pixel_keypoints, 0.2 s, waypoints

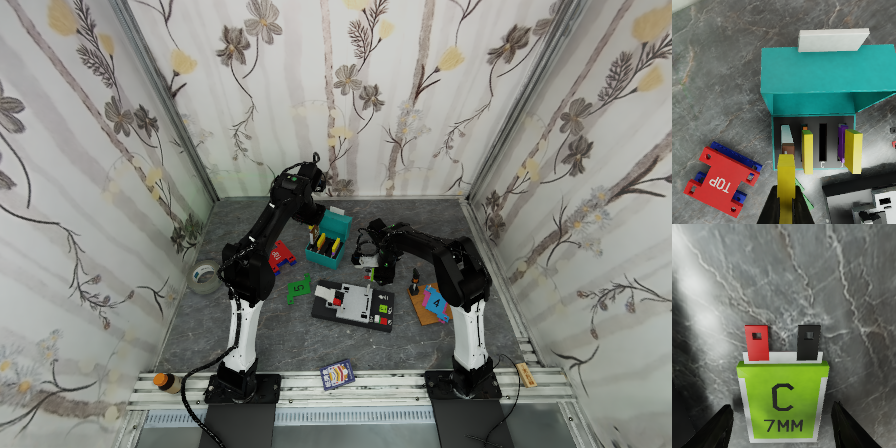R 168 183 994, -1 63 78, 19 -76 62, 69. L -79 -9 925, 13 37 92, 92 30 -25, 10. Camera 908, 0 -63 -78

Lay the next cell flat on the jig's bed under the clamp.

R550550508544595503547560510 L468473501479498502474495499
